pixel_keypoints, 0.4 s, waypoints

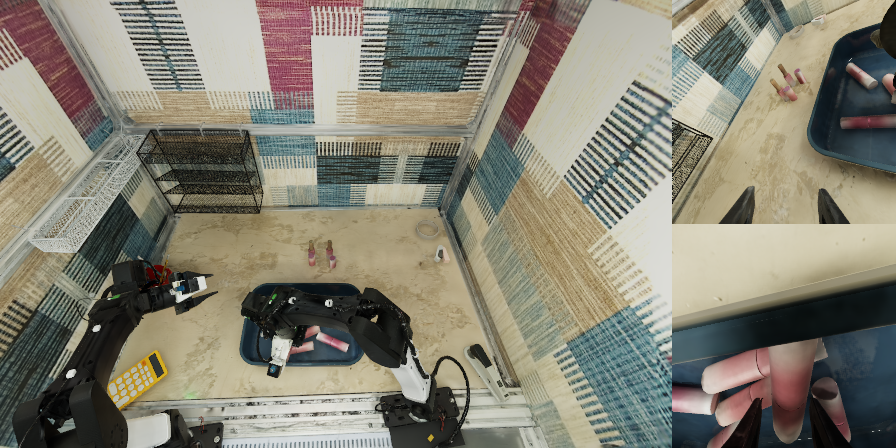R -130 329 850, 0 57 82, -97 -20 14, 36. L -340 165 791, 71 -12 69, 31 94 -15, 45. Camera 911, 2 -66 -75

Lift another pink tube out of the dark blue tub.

R452653510468675507447667509 L326610500378606501372575499
